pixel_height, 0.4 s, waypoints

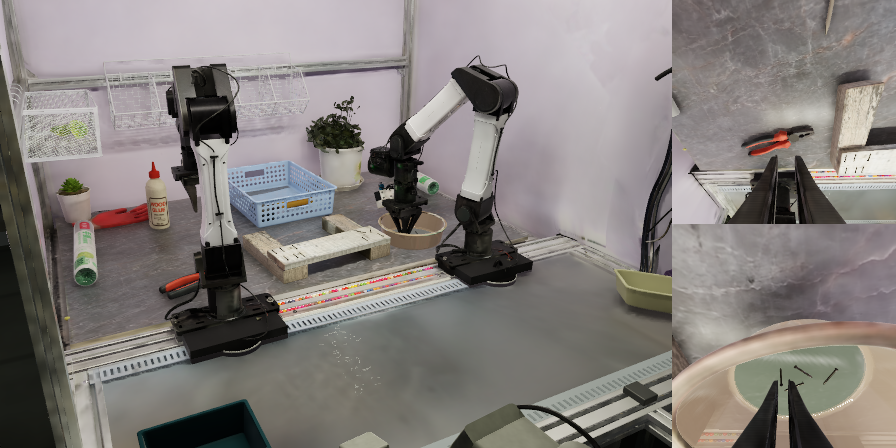R 178 565 1340, 2 100 -1, 85 -2 53, 11. L -309 440 1199, 0 100 -1, 91 0 42, 20. Camera 587, 0 38 93, 100 0 0

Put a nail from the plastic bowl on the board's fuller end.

R403235013499499502499 L200205147500500500499
